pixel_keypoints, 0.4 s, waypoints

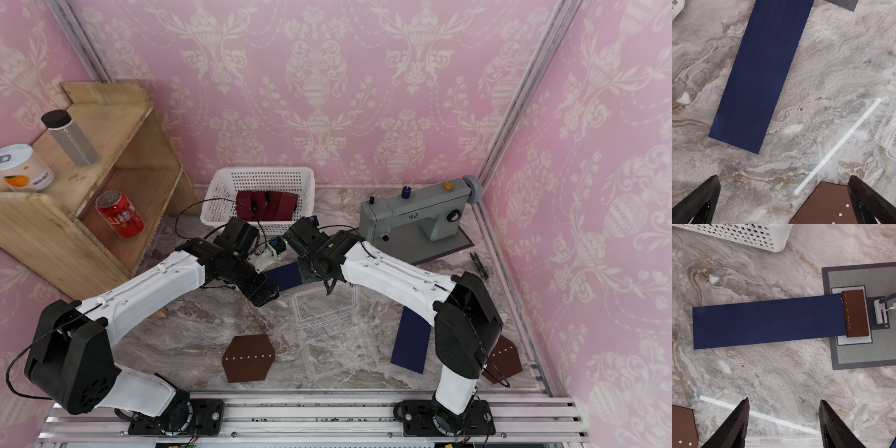R -43 108 813, -13 17 98, 96 -21 17, 53. L -184 151 828, 31 38 87, 66 58 -48, 94. Camera 867, 0 -63 -77

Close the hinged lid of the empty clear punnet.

R489563495471571496496562494 L402570500443612498416565502
